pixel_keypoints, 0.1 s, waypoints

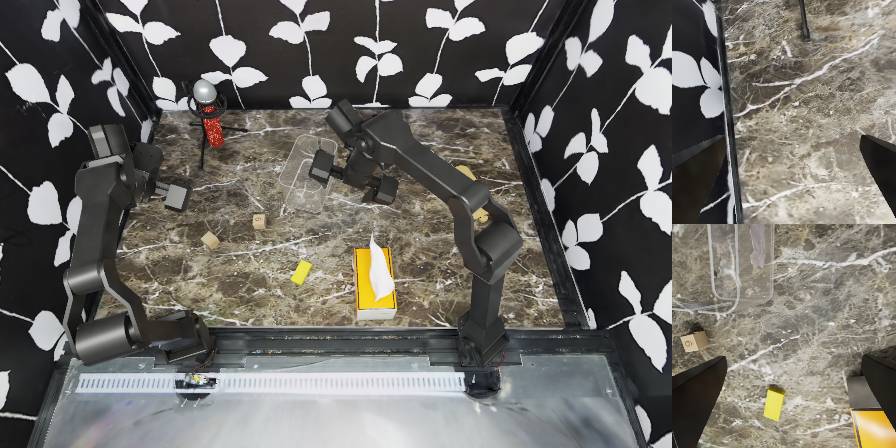R 21 -72 833, -25 34 91, 93 33 13, 86. L -411 -83 829, -17 -7 98, 94 30 18, 86. Camera 859, -1 -49 -87

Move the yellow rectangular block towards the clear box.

R486457520458491519500517496 L300443500343456500295435500
